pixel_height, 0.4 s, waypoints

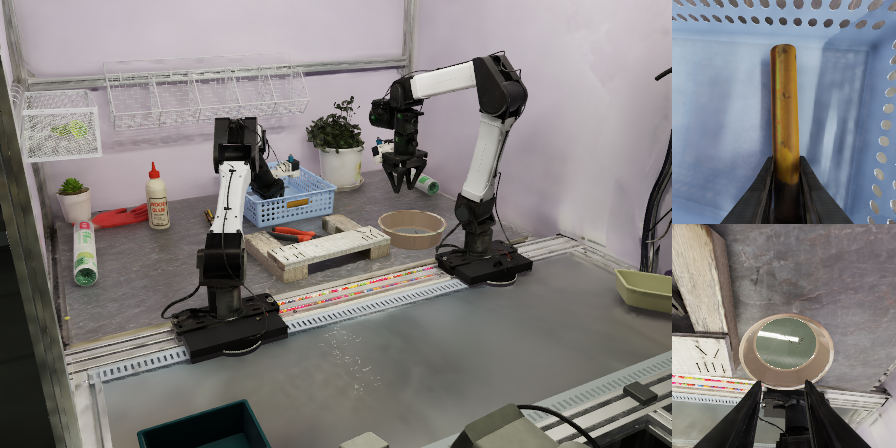R 173 449 1365, 0 100 0, 81 0 59, 45. L -171 555 1521, 31 88 35, 62 8 -78, 26. Camera 587, 0 38 93, 100 0 0

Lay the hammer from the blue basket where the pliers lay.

R404186138500500500501 L277169134525500499474
